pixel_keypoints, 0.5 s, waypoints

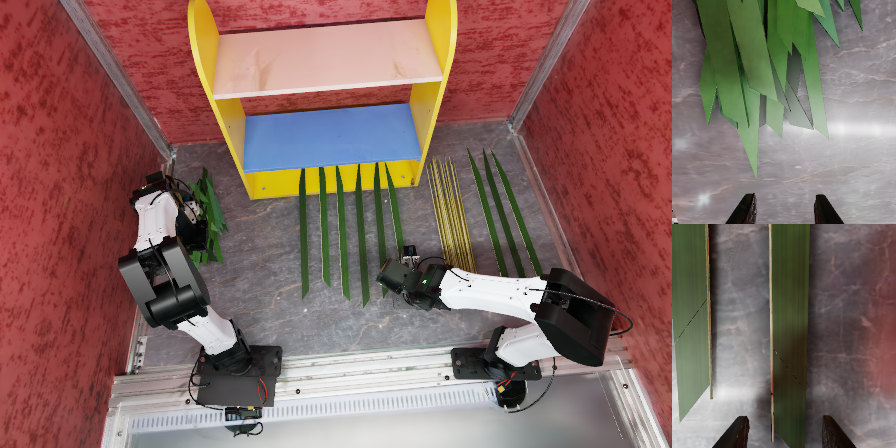R 186 179 973, 3 18 98, 100 -8 -1, 38. L -356 66 976, 3 49 87, 99 -12 4, 31. Camera 968, -2 -48 -88

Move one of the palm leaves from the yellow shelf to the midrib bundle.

R582609512560609511585607511 L362508486385539489369545485
